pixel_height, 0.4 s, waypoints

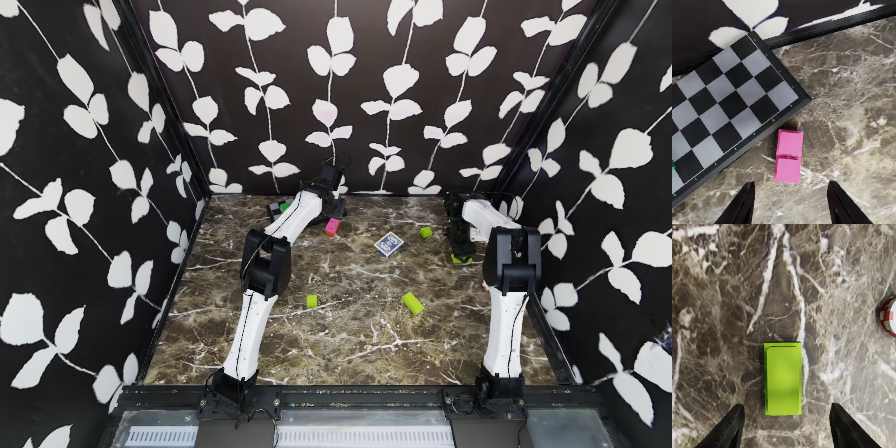R 437 839 578, 33 94 -1, 5 -3 -100, 59. L -2 759 691, 15 83 54, 96 0 -27, 51. Camera 884, 1 77 64, 100 -2 0

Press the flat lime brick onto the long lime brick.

R461255029501499500499 L332210125500500500501
